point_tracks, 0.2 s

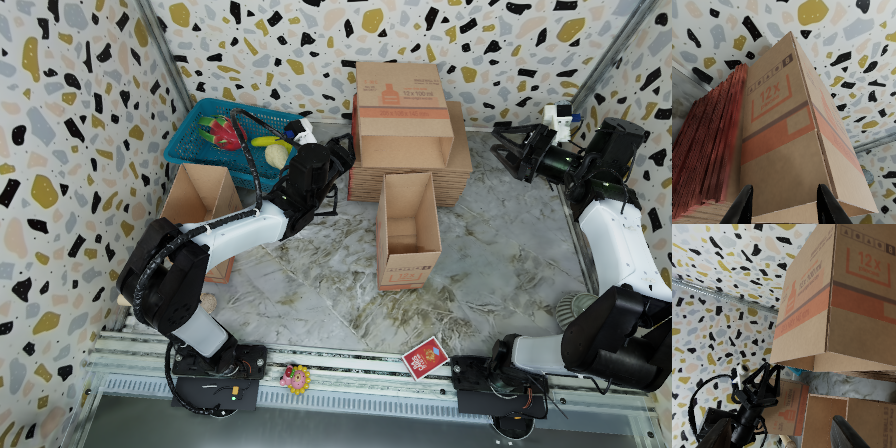R 321 -163 716, -75 -48 45, 32 33 89, 59. L 16 -178 804, 38 -69 61, 56 -35 -75, 35. Camera 859, 1 -52 -86
0: (561.5, 166.1, 0.661)
1: (500.2, 130.2, 0.680)
2: (497.2, 151.7, 0.751)
10: (320.9, 176.8, 0.731)
11: (350.4, 137.0, 0.784)
12: (336.0, 149.8, 0.825)

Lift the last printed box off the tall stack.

0: (568.1, 167.8, 0.642)
1: (507.1, 128.0, 0.656)
2: (501.1, 150.5, 0.728)
10: (333.7, 185.1, 0.716)
11: (354.9, 135.3, 0.758)
12: (341.9, 153.2, 0.809)
